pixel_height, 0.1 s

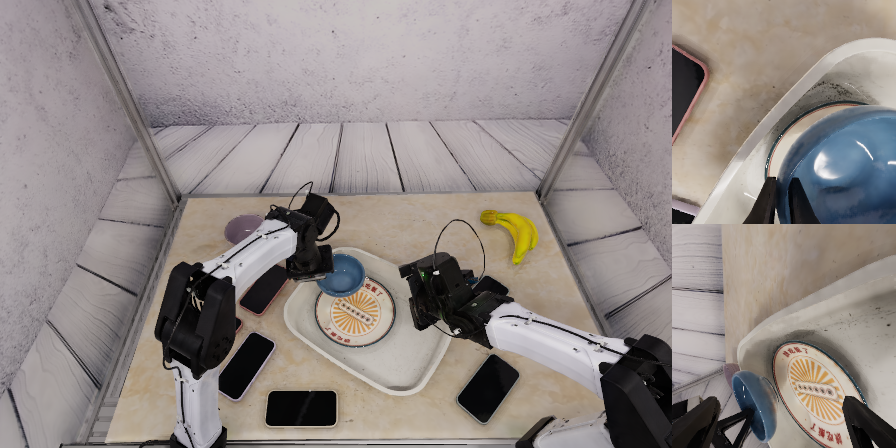R 145 754 475, -29 67 68, 27 74 -62, 87. L -65 778 526, 13 97 20, 99 -15 7, 8. Camera 885, -2 75 66, 100 2 0

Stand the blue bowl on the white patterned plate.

R410288131500500500501 L330281110508522492492
